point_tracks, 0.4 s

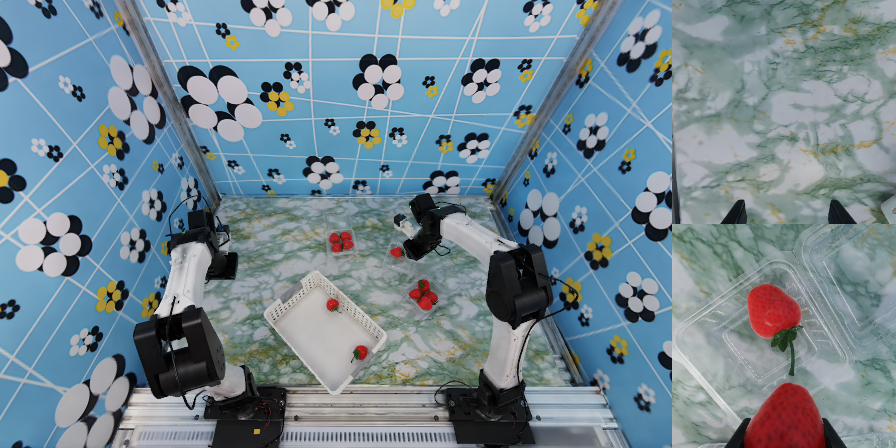R 254 93 952, -6 45 89, 82 -49 30, 36. L -316 140 833, -7 42 91, 100 1 7, 46. Camera 885, -1 -63 -77
0: (426.3, 237.7, 0.845)
1: (407.7, 257.2, 0.944)
2: (420.3, 248.2, 0.960)
10: (212.0, 260.5, 0.725)
11: (237.0, 273.3, 0.836)
12: (213.3, 273.3, 0.831)

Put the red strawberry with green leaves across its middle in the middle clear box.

0: (423.7, 245.7, 0.887)
1: (403.5, 256.0, 0.996)
2: (416.3, 249.8, 1.007)
10: (212.1, 260.5, 0.725)
11: (237.0, 273.3, 0.836)
12: (213.3, 273.3, 0.831)
